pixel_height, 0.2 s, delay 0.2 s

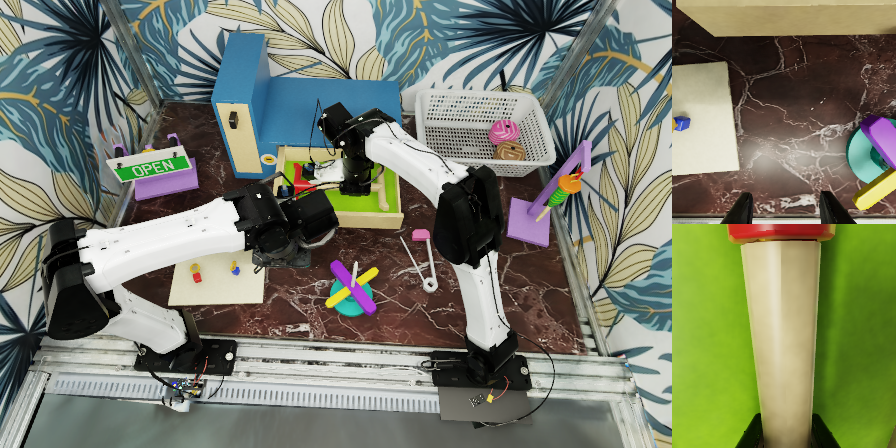R 59 740 550, 2 97 23, 3 -23 97, 22. L -80 690 347, 1 95 31, 100 -1 -2, 37. Camera 848, 2 86 52, 100 -2 0

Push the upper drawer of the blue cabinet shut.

R356184130500500500517 L288254158500500500501
